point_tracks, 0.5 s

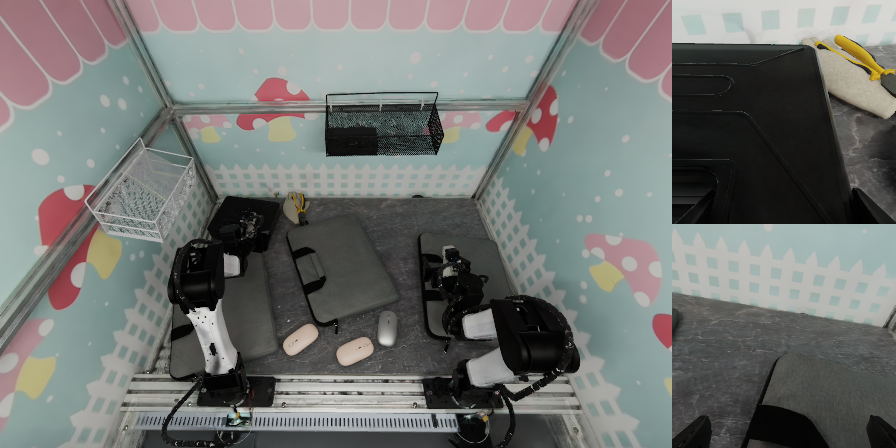R 336 111 897, -5 -65 76, 99 -15 -6, 92. L -292 31 1045, 17 -42 89, 98 14 -12, 72. Camera 883, 0 -63 -77
0: (453.9, 289.0, 0.806)
1: (422.6, 260.7, 0.900)
2: (457.5, 255.8, 0.893)
10: (243.7, 247.9, 0.938)
11: (270.2, 233.9, 1.040)
12: (246.9, 230.4, 1.051)

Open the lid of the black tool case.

10: (242.6, 214.6, 0.920)
11: (267.3, 195.7, 1.007)
12: (243.8, 193.6, 1.015)
